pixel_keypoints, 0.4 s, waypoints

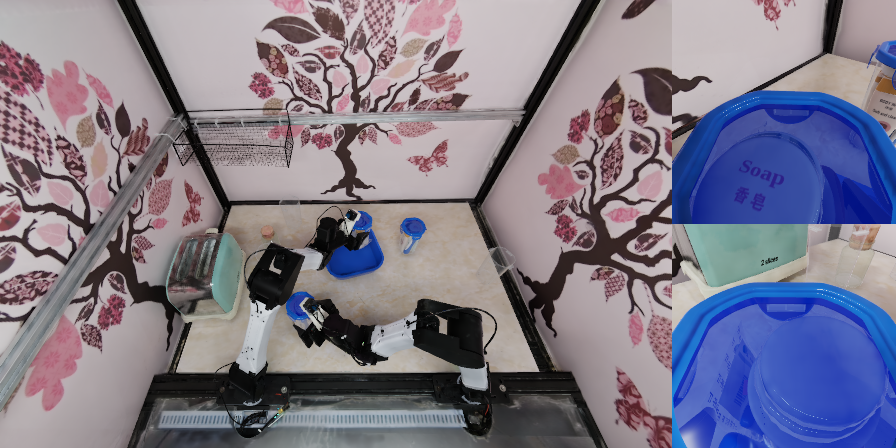R -91 284 843, -73 -18 66, 60 -62 50, 91. L 91 18 1031, 74 -33 59, 65 58 -50, 68. Camera 910, -2 -63 -77

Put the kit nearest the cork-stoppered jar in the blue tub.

R498659502457657497481611503 L501528504528516515519506495
